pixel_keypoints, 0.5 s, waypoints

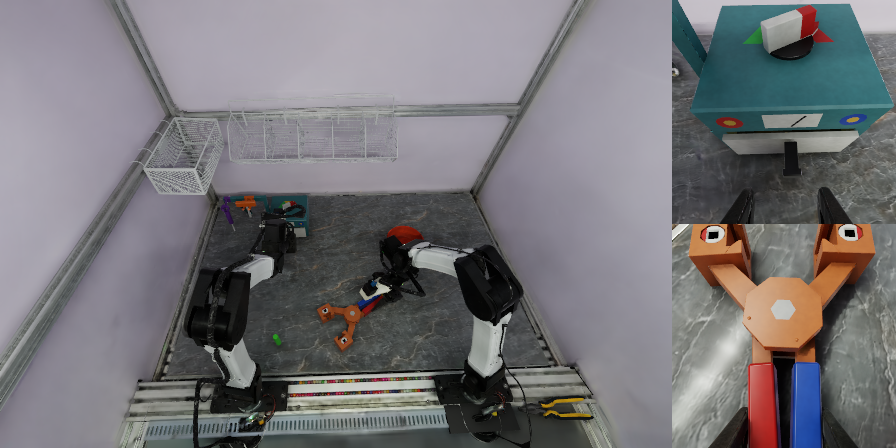R 112 253 881, -60 74 32, -52 -66 54, 40. L -182 43 971, -1 -25 97, 100 -2 0, 40. Camera 873, 0 -63 -78

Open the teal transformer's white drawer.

R559579500537620515533613491 L446535519460521519442521518
